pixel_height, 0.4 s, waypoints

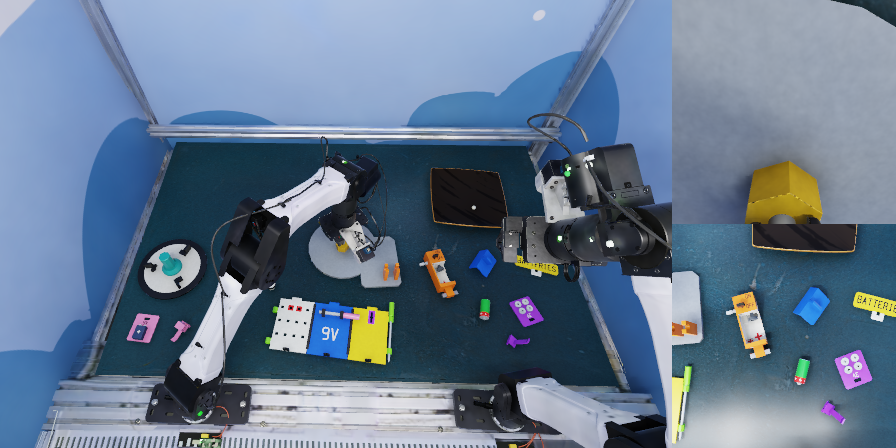R 313 514 317, 1 87 49, 100 1 -3, 93. L 15 803 506, -1 100 1, -87 0 -50, 16. Camera 847, 0 82 57, 100 0 0

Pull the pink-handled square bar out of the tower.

R532243333500500500500 L343239046500500500506
